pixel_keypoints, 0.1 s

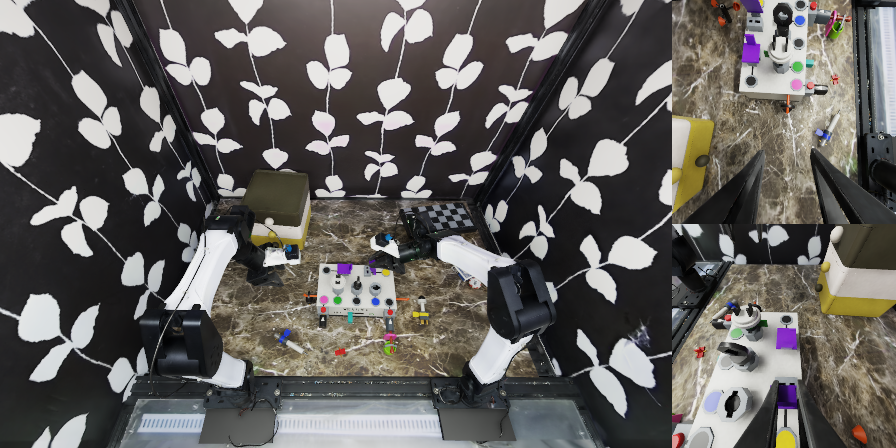R 116 120 862, -85 31 41, 2 -78 62, 18. L -157 143 773, 49 54 69, 4 77 -63, 50. Camera 886, 1 -63 -77

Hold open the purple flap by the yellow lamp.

R581545506543565505543552499 L414547500443595496445558503
